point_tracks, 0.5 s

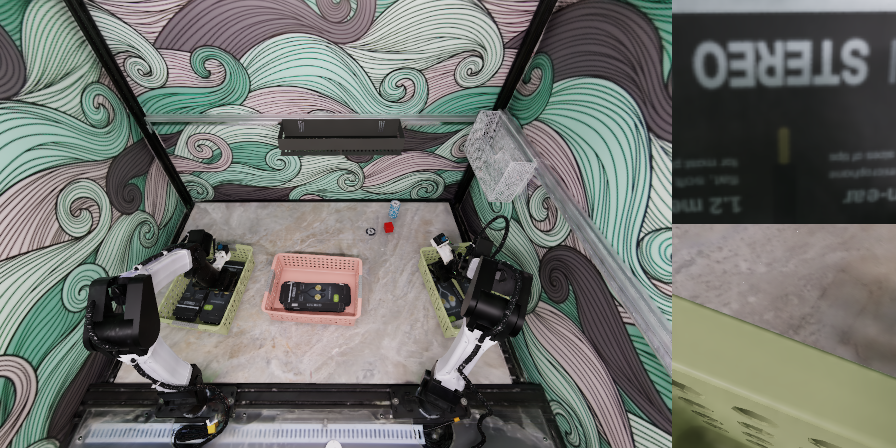R 344 138 996, -33 -1 94, 87 -39 30, 54. L -366 207 932, 12 53 84, 99 3 -15, 79. Camera 883, -1 -65 -76
0: (460.2, 269.1, 0.883)
1: (426.5, 268.1, 0.985)
2: (442.8, 259.0, 1.007)
10: (205.1, 273.4, 0.831)
11: (237.7, 288.4, 0.924)
12: (209.6, 286.5, 0.939)

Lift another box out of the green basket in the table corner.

0: (458.5, 272.8, 0.892)
1: (425.2, 272.2, 0.994)
2: (441.3, 263.3, 1.017)
10: (205.0, 273.4, 0.831)
11: (237.6, 288.3, 0.924)
12: (209.7, 286.5, 0.939)
